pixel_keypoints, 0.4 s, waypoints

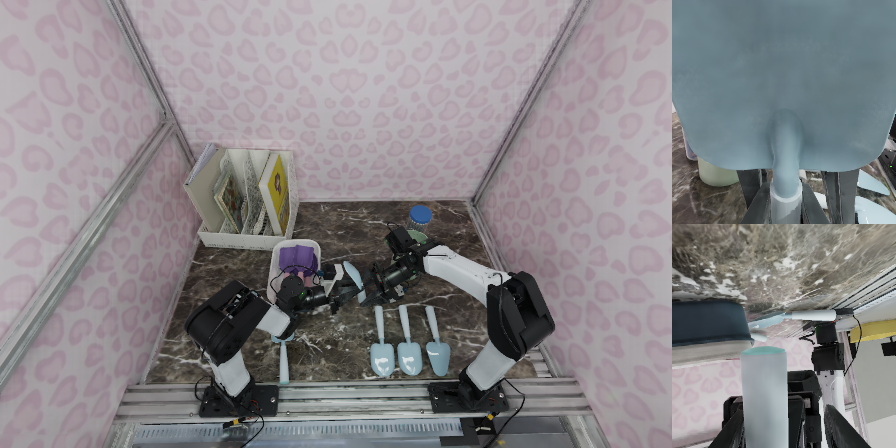R 74 205 804, -79 57 24, 25 65 -71, 46. L 62 174 785, 97 -21 9, 21 68 -70, 19. Camera 894, 1 -64 -77

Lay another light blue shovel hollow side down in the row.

R559571504522590505527615514 L480607499523596507521588490
